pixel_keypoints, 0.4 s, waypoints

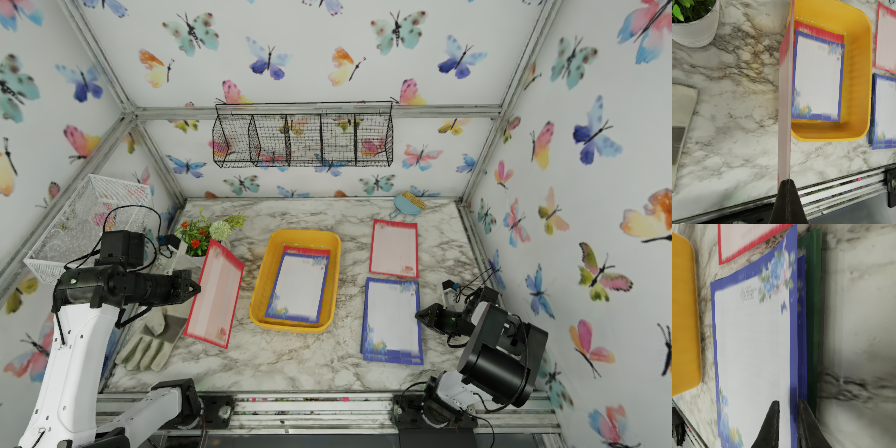R 250 273 892, -58 11 81, 74 49 46, 15. L -325 150 697, 34 21 92, 94 -17 -30, 1. Camera 901, -1 -63 -77

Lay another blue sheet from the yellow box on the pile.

R633633438591623452602631453 L313595500363596501357597498
